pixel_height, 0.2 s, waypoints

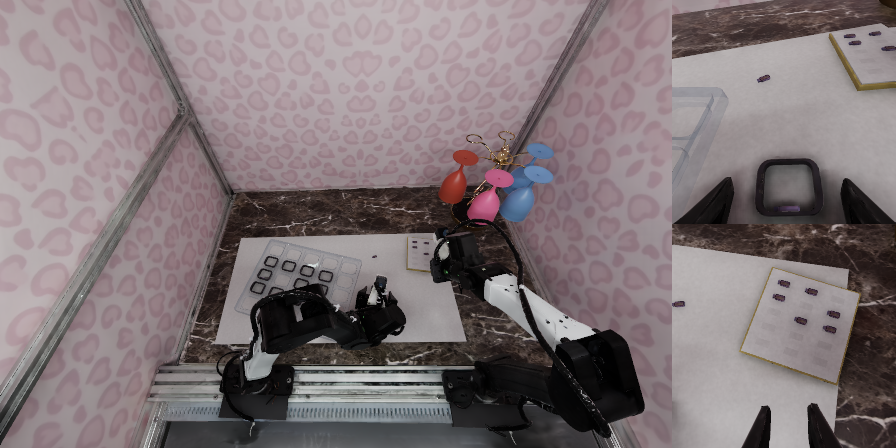R 274 780 422, -10 81 57, 98 0 18, 27. L 91 861 373, 20 46 86, 97 4 -25, 75. Camera 887, -4 79 61, 100 5 0

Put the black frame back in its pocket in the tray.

R438265108500500500503 L379291035494523510501
